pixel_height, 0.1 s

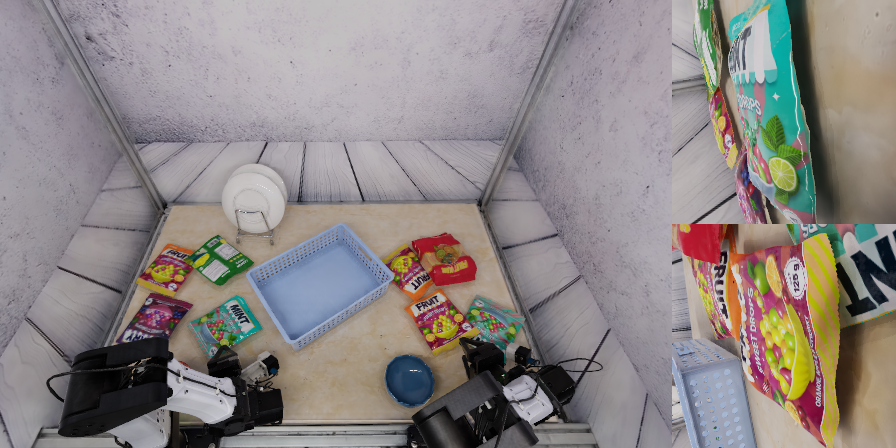R 305 820 321, -29 51 81, 15 86 -49, 46. L -275 850 317, -35 41 84, 11 91 -40, 45. Camera 893, -1 75 66, 100 1 0

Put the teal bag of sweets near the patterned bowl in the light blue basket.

R466351073500500500501 L229356035501501497501
